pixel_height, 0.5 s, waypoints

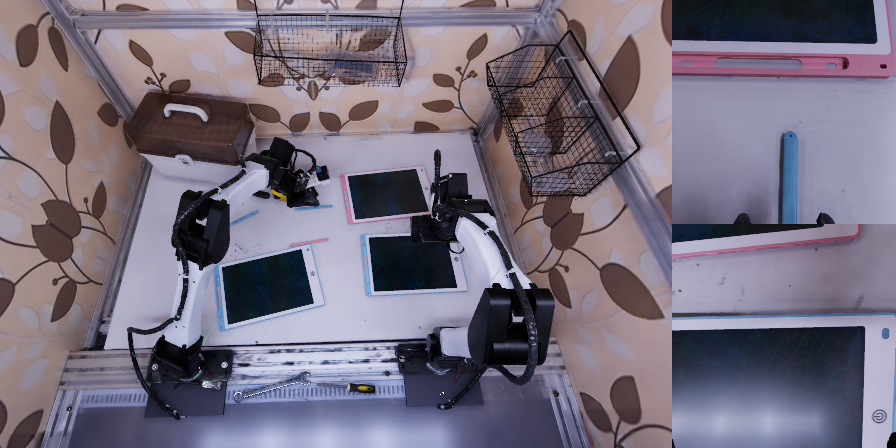R 259 820 423, 0 95 32, 100 -1 2, 92. L -62 887 572, 62 78 6, 13 -3 -99, 27. Camera 930, 0 88 48, 100 0 0

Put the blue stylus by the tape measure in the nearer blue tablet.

R433233111500500500500 L314208004499501502501
